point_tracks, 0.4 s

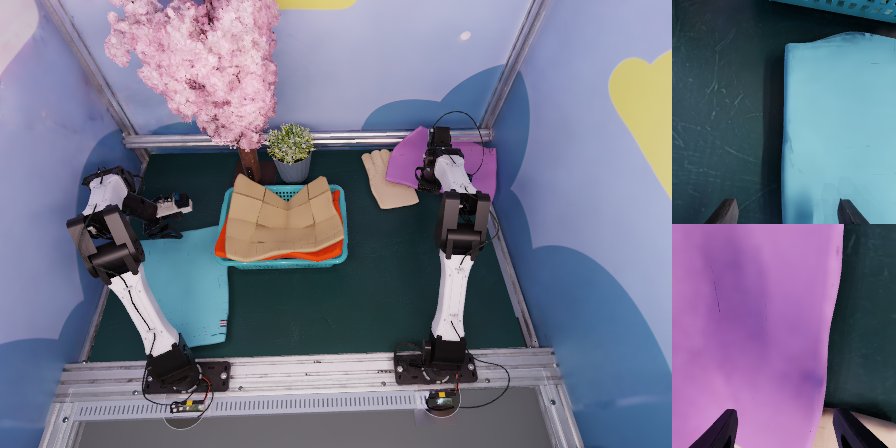R 299 -146 1193, 11 9 99, -22 97 -7, 64. L -462 7 1088, 48 39 79, 22 81 -54, 64. Camera 984, 1 -54 -84
0: (434.7, 169.9, 1.074)
1: (431.5, 166.1, 1.196)
2: (426.2, 191.3, 1.190)
10: (141.9, 209.3, 0.993)
11: (178.2, 238.5, 1.065)
12: (178.5, 215.0, 1.110)

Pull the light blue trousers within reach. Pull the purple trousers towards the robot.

0: (434.5, 172.1, 1.081)
1: (431.0, 168.8, 1.202)
2: (426.2, 192.3, 1.197)
10: (141.1, 212.0, 0.998)
11: (177.7, 239.4, 1.073)
12: (177.2, 217.5, 1.114)
